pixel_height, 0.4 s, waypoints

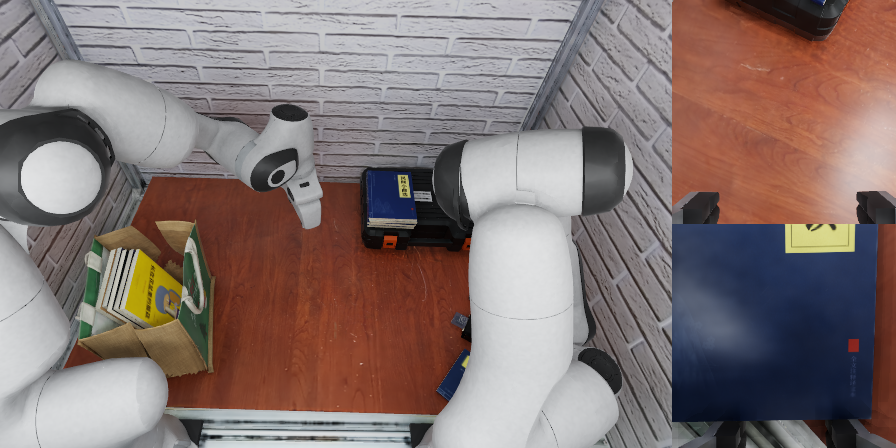R 452 879 180, 6 100 -6, 66 1 75, 43. L -75 705 618, 0 100 0, 42 0 -91, 76. Camera 891, 2 78 63, 100 -3 0

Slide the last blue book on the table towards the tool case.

R522407012502497501502 L298210185500500500501
